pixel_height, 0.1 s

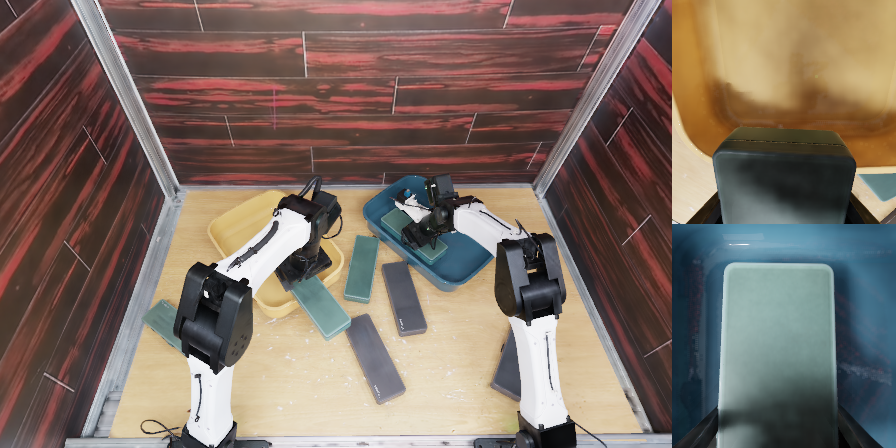R 212 862 663, -28 87 39, 77 -3 63, 68. L -84 775 468, -14 99 7, 80 7 59, 69. Camera 896, 0 78 63, 100 0 0

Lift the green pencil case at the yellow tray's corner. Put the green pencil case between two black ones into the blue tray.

R409236021501497506488 L300279121500500500487
